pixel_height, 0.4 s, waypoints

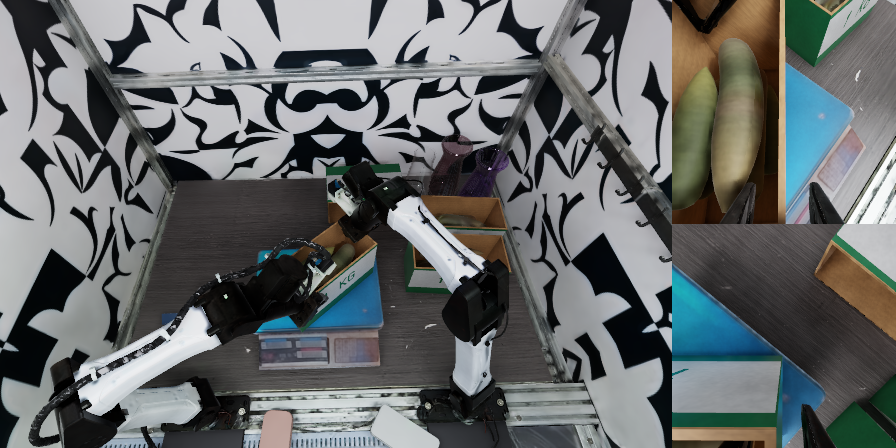R 32 745 501, -27 92 30, 75 0 67, 29. L -49 721 316, 51 73 45, 66 1 -75, 35. Camera 959, -1 82 57, 100 1 0

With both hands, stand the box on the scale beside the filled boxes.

R353229224504499503471 L318293238501500498465
